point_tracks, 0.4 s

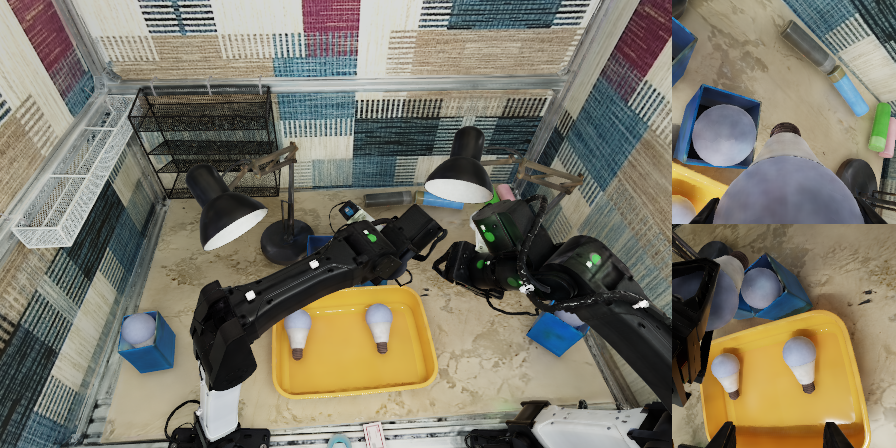R 204 84 692, -35 11 93, 88 39 28, 45. L 102 37 802, 8 -13 99, 71 -68 -15, 65. Camera 886, 0 -65 -76
0: (498.8, 270.5, 0.580)
1: (434.9, 263.9, 0.682)
2: (463.6, 276.9, 0.701)
10: (387.3, 253.5, 0.684)
11: (399.7, 227.6, 0.795)
12: (369.8, 255.2, 0.809)

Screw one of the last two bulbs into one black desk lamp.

0: (469.4, 286.3, 0.612)
1: (417.2, 282.8, 0.720)
2: (447.2, 293.6, 0.732)
10: (376.9, 247.7, 0.697)
11: (375.6, 227.9, 0.818)
12: (351.5, 253.0, 0.815)
